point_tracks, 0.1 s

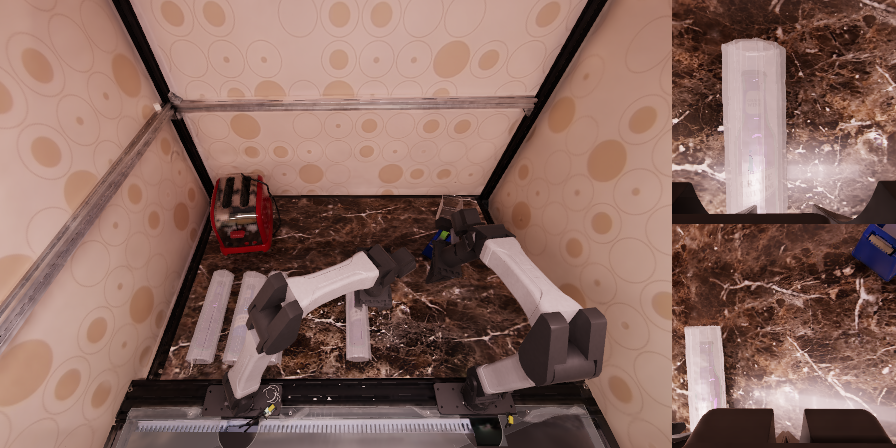R 268 164 818, -35 39 85, 93 25 27, 0. L 98 243 814, -2 43 90, 100 2 1, 48. Camera 876, 0 -64 -77
0: (458.9, 270.5, 0.716)
1: (426.0, 280.2, 0.815)
2: (431.8, 281.6, 0.821)
10: (376.2, 301.1, 0.705)
11: (382.0, 309.1, 0.814)
12: (358.2, 308.7, 0.813)

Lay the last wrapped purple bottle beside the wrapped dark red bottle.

0: (459.0, 270.4, 0.716)
1: (425.9, 280.2, 0.815)
2: (432.1, 281.6, 0.821)
10: (369.0, 300.2, 0.700)
11: (378.2, 308.5, 0.808)
12: (349.6, 307.7, 0.808)
